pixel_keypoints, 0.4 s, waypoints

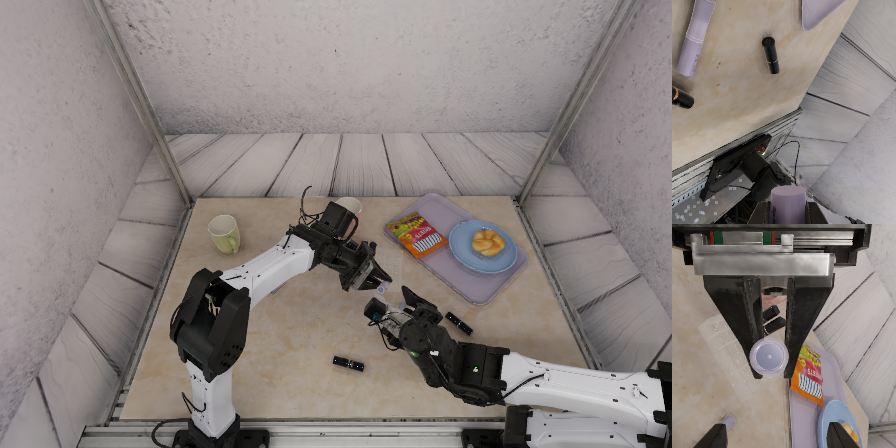R 133 163 753, -22 -46 86, 56 -78 -28, 52. L 109 131 812, 83 46 31, 54 -80 -27, 16. Camera 887, 0 -66 -75

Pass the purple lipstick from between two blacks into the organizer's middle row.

R575664510541622508562583506 L504547493550576496545586491
